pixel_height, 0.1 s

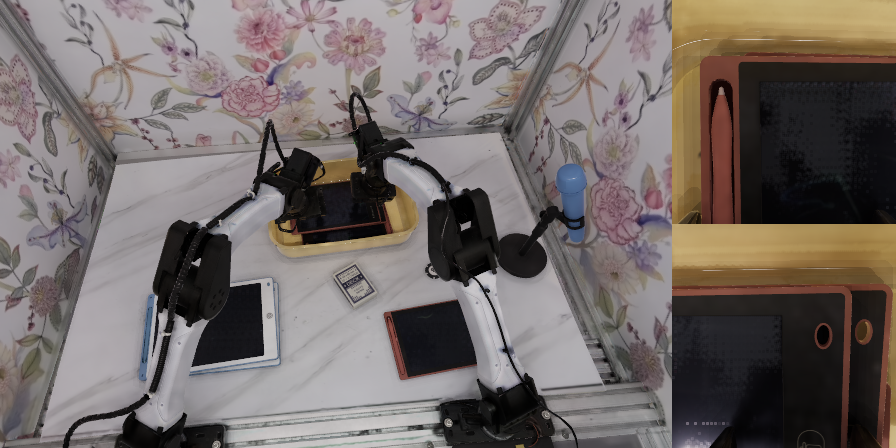R 60 815 616, -12 95 30, 99 9 12, 50. L -102 818 584, 5 88 47, 98 -12 13, 76. Camera 847, -2 84 55, 100 2 0

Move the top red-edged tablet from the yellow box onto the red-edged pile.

R367197032500500500501 L302211022498500501501
